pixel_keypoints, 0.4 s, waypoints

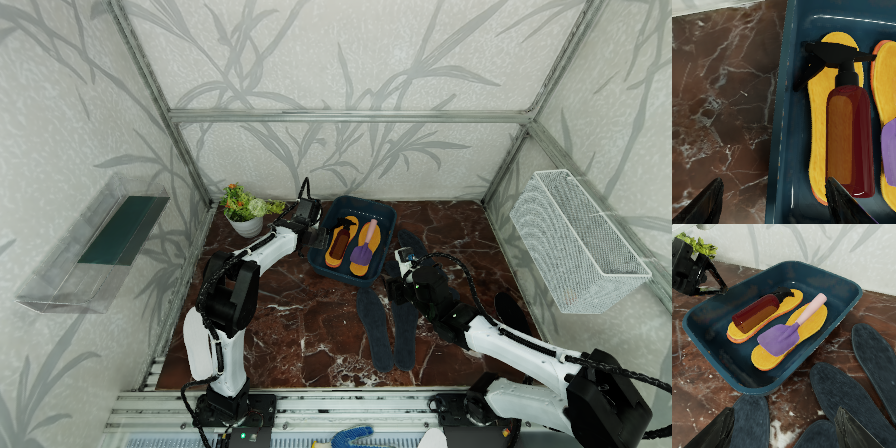R 168 141 832, -33 -32 89, 93 -29 24, 69. L -74 42 983, 13 8 99, 97 18 -14, 68. Camera 889, 0 -64 -77

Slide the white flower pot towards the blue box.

R584607500544583499573565501 L446520471472510474443504472
